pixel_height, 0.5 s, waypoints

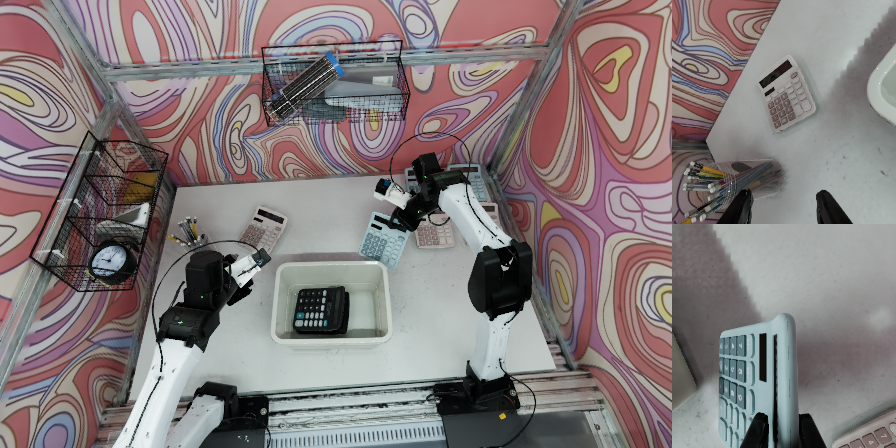R 139 832 568, -48 86 16, 48 10 87, 14. L -247 760 402, 9 60 80, 56 63 -53, 35. Camera 997, -2 83 56, 100 2 0

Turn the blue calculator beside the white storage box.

R408244148492446487486 L239265236500500500501
